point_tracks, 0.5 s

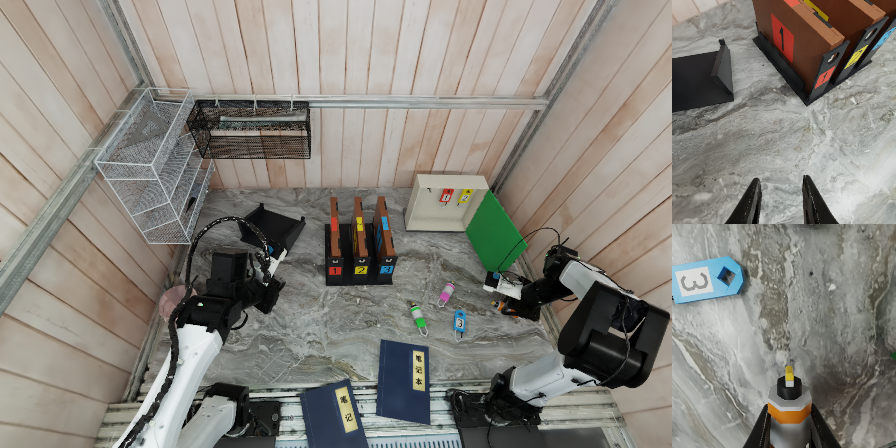R 476 233 875, -23 52 82, 46 -69 56, 26. L -146 141 761, 36 -4 93, 84 43 -31, 29. Camera 878, 1 -62 -78
0: (539.2, 293.2, 0.776)
1: (505.1, 314.6, 0.862)
2: (507.6, 300.8, 0.887)
10: (244.7, 294.1, 0.650)
11: (284.0, 286.9, 0.754)
12: (268.3, 277.1, 0.769)

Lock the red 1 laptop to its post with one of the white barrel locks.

0: (538.1, 292.7, 0.773)
1: (504.9, 309.6, 0.868)
2: (506.4, 303.7, 0.879)
10: (244.7, 294.0, 0.650)
11: (283.9, 286.7, 0.754)
12: (268.5, 277.1, 0.769)
